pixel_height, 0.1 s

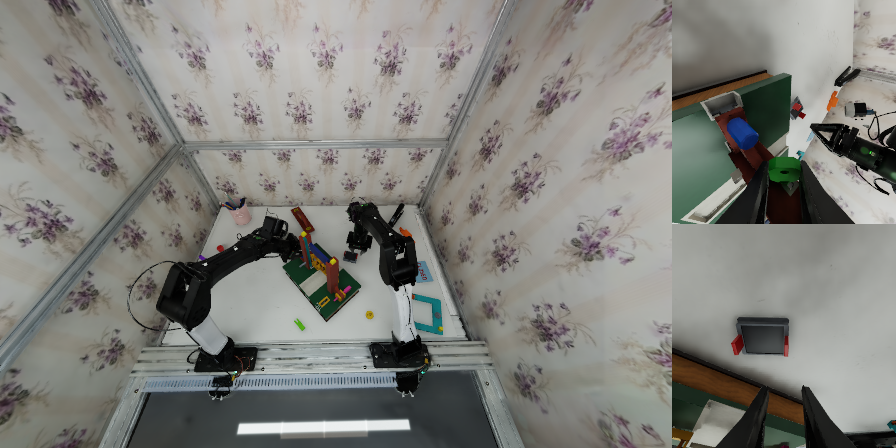R 95 804 519, -5 100 -8, 97 2 -26, 28. L -131 749 491, 67 68 30, 52 -72 46, 25. Camera 883, 0 76 65, 100 0 0

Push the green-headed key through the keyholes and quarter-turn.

R358250078511503495501 L304250133494500508475
